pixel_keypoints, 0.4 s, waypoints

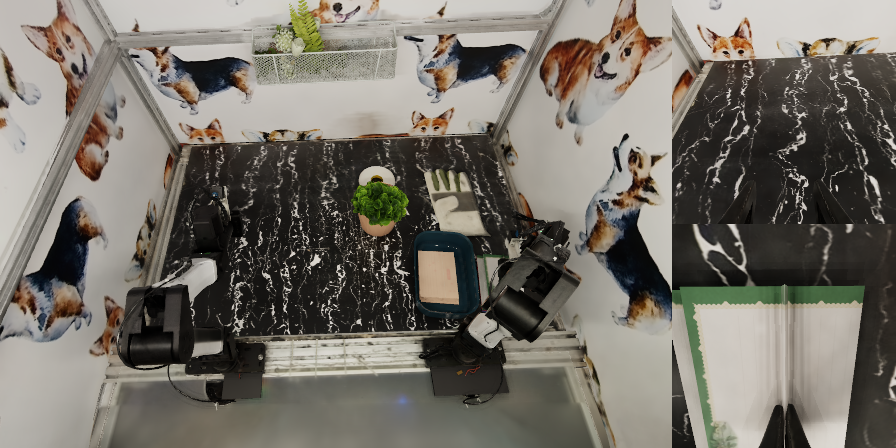R 479 154 1003, 7 37 93, 99 6 -10, 2. L -305 -39 1025, -5 -54 84, 100 -2 5, 40. Camera 983, -3 -52 -86

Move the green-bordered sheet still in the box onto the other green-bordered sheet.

R688568503666583502671584504 L384515500403480500385480500
